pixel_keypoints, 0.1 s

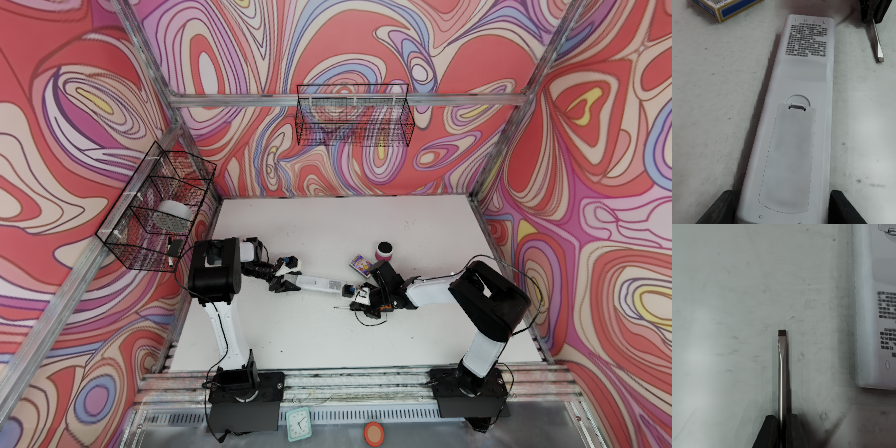R 57 273 910, -68 43 59, 5 -78 62, 4. L -135 200 968, 82 36 45, 1 77 -64, 52. Camera 891, -1 -64 -77

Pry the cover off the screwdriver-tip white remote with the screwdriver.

R545609498517628502517622495 L430569499461591516462578489
